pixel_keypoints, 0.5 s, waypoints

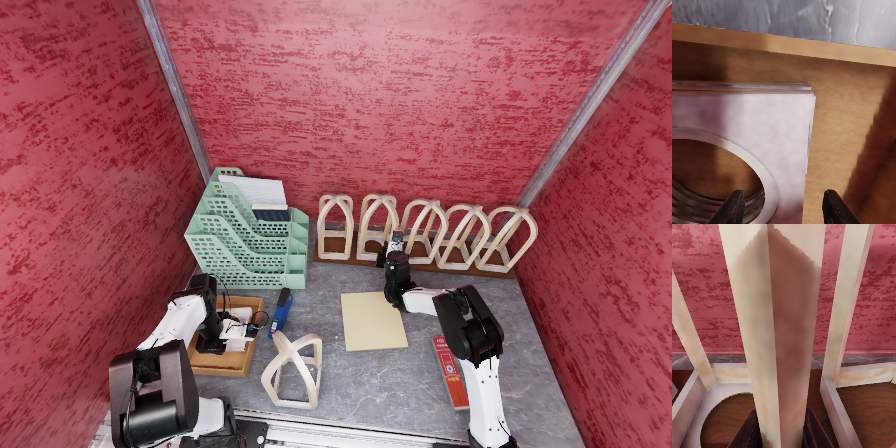R 192 74 1002, 6 -59 80, 100 8 -2, 21. L -329 341 807, -3 69 72, 6 72 -69, 45. Camera 872, 3 -69 -72

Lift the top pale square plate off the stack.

R557567500544530501563533500 L374649500386682519387672481
